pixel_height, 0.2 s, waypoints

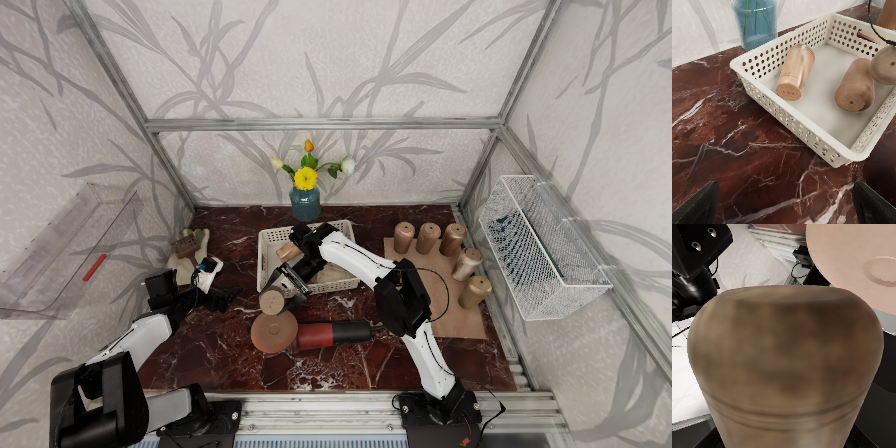R -167 653 301, -71 21 -67, 66 51 -55, 62. L -333 751 408, 53 47 70, 80 -1 -60, 95. Camera 878, -1 76 65, 100 1 0

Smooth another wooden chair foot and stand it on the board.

R272297255457509470460 L228282127499499500501
